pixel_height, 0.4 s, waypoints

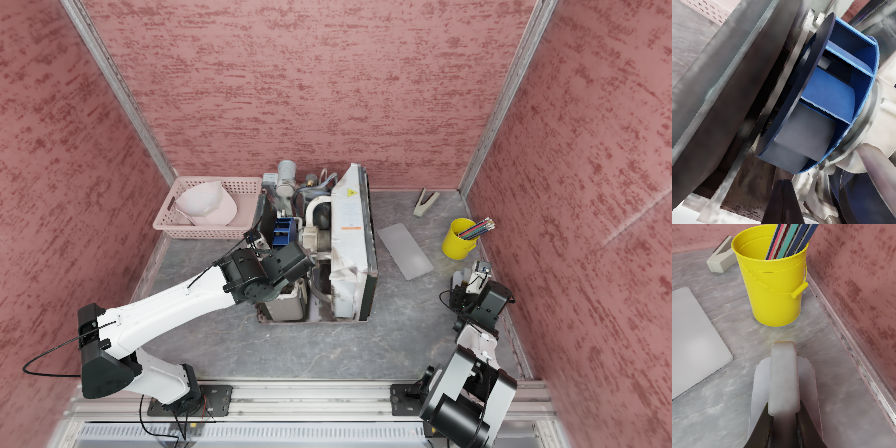R 379 799 403, 22 53 82, 96 1 -27, 16. L -147 661 379, -7 76 65, 87 -27 41, 0. Camera 885, 0 79 62, 100 0 0

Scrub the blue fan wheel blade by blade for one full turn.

R468282096501500498484 L279268224500500500500
